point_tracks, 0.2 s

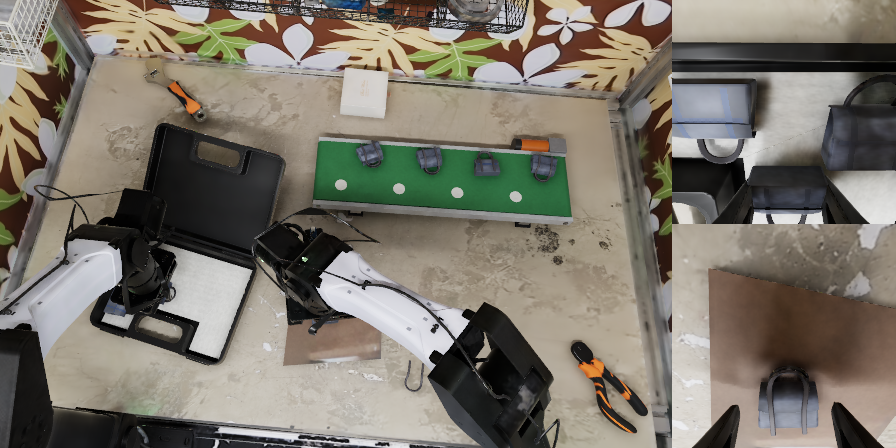R -23 143 847, -1 37 93, 99 -11 5, 66. L -312 113 866, -11 35 93, 29 -88 37, 45. Camera 875, 1 -37 -93
0: (320.7, 291.4, 0.736)
1: (297.0, 311.6, 0.845)
2: (347.3, 305.6, 0.849)
10: (137.9, 271.2, 0.755)
11: (163.4, 272.1, 0.878)
12: (147.7, 306.9, 0.855)

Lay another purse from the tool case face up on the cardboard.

0: (322.9, 302.4, 0.730)
1: (298.4, 313.7, 0.843)
2: (349.1, 307.5, 0.847)
10: (137.9, 270.8, 0.752)
11: (162.6, 273.8, 0.874)
12: (148.7, 304.5, 0.853)
